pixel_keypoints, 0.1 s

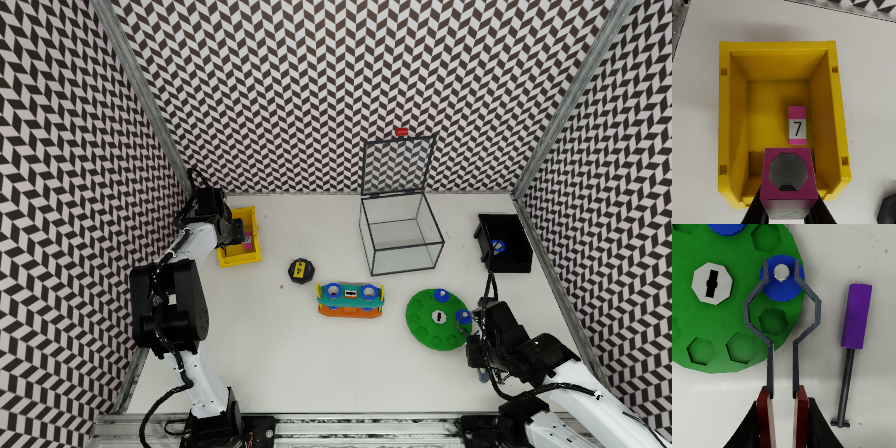R 334 294 802, 3 28 96, 100 3 -4, 27. L -295 31 973, -3 8 100, 98 -17 5, 23. Camera 886, -1 -63 -77

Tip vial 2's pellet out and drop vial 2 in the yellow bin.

R663693500631686500651687500 L384511513400506512388509512
